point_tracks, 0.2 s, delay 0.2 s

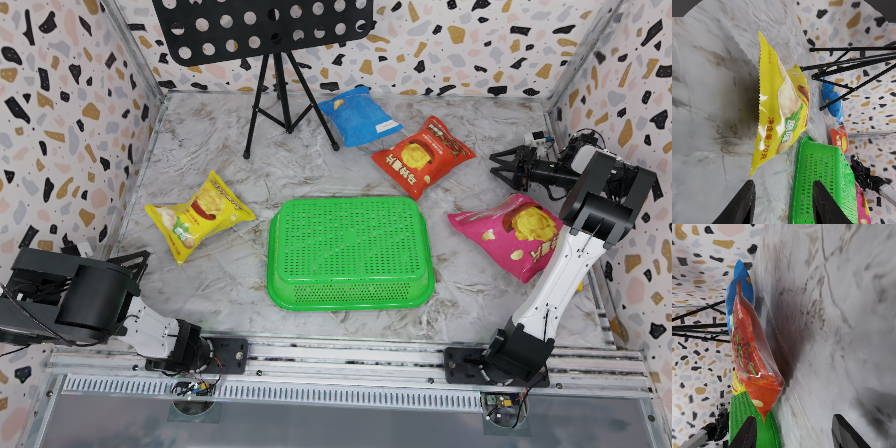R 404 -151 996, -82 -25 52, 34 51 79, 48. L -393 76 797, 38 -58 72, 47 -56 -69, 42. Camera 851, 0 -48 -88
0: (547.4, 172.9, 0.934)
1: (495.1, 155.5, 0.969)
2: (495.8, 172.6, 1.023)
10: (93.1, 304.6, 0.710)
11: (143.9, 253.8, 0.776)
12: (140.1, 268.9, 0.818)

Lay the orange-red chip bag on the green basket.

0: (545.8, 170.8, 0.938)
1: (494.5, 152.0, 0.967)
2: (493.8, 168.7, 1.023)
10: (92.9, 304.5, 0.710)
11: (143.8, 253.8, 0.775)
12: (139.9, 268.8, 0.818)
